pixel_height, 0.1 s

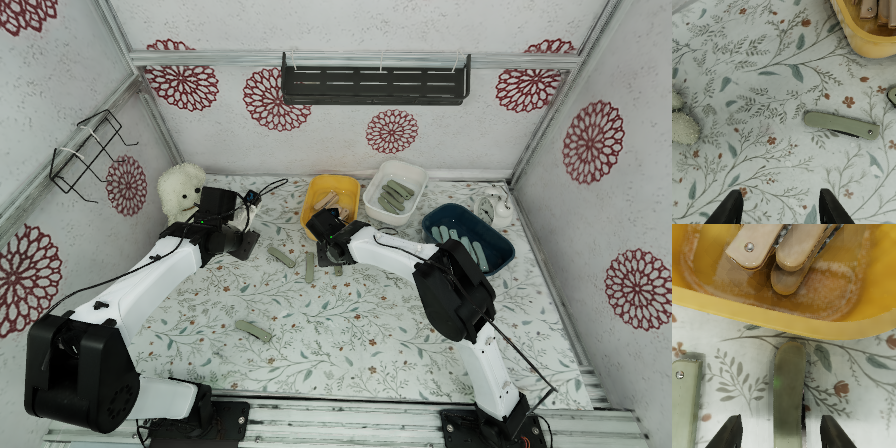R -9 750 503, -8 87 49, 99 2 12, 48. L -233 636 480, 6 79 61, 88 25 -40, 45. Camera 792, -1 77 63, 100 1 0

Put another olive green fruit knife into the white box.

R337260017499502496499 L244246135492503499501
